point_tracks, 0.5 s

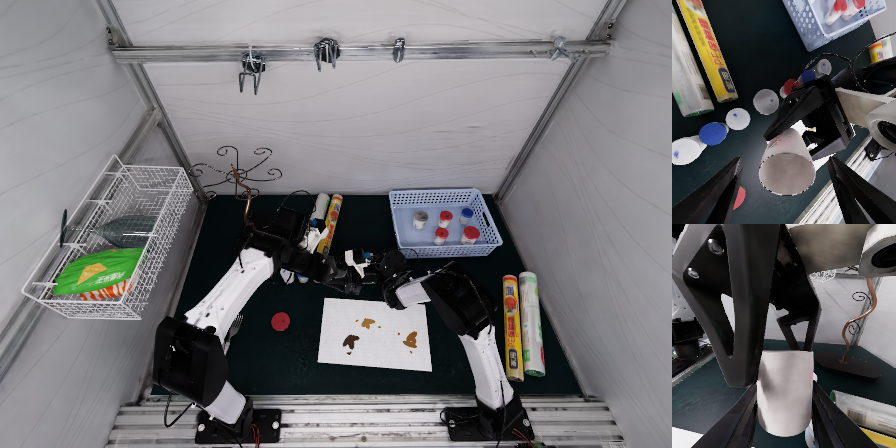R -23 140 864, -99 0 -11, -6 -82 57, 46. L -39 120 835, 52 32 79, 79 17 -59, 89. Camera 905, -1 -62 -78
0: (369.7, 273.3, 0.878)
1: (328.2, 284.8, 0.845)
2: (327.1, 263.4, 0.883)
10: (293.3, 258.1, 0.740)
11: (337.4, 273.7, 0.803)
12: (306.7, 263.5, 0.867)

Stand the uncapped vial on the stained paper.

0: (369.8, 273.3, 0.878)
1: (328.1, 282.5, 0.849)
2: (327.2, 265.5, 0.879)
10: (293.1, 258.4, 0.740)
11: (330.0, 271.6, 0.817)
12: (312.9, 265.9, 0.853)
